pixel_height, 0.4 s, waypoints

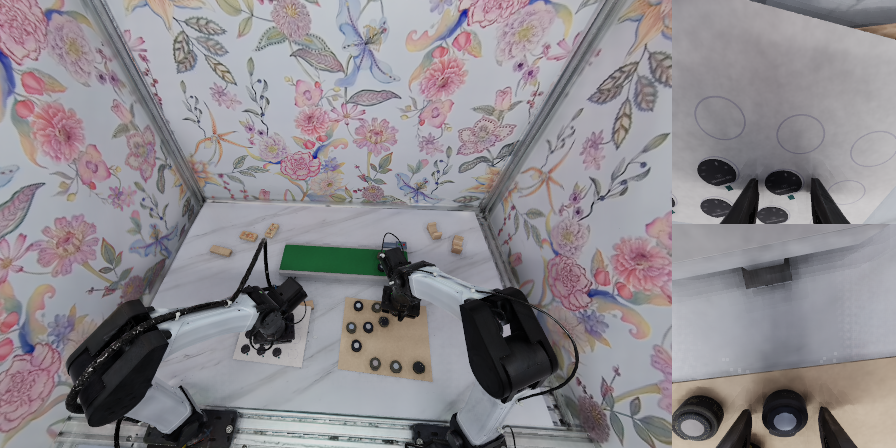R 172 789 344, 3 99 11, 97 -1 -23, 45. L -162 787 268, 0 100 10, 99 -1 12, 37. Camera 809, -1 76 65, 100 1 0

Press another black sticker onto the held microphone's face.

R396309020501500500501 L280337020500500500500
